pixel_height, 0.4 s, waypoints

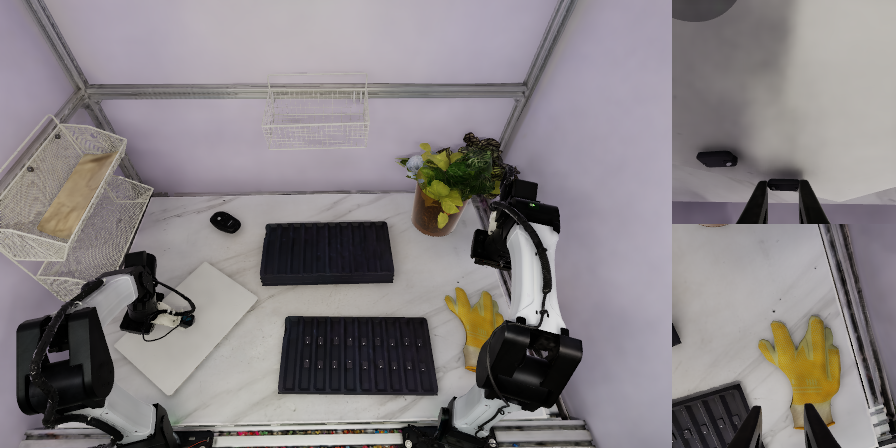R 347 692 459, 8 96 28, 96 0 -29, 27. L -482 872 385, -35 94 4, -6 2 -100, 17. Camera 905, 0 77 63, 100 0 0

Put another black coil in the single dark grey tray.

R486261212500500500499 L156318080506500501485
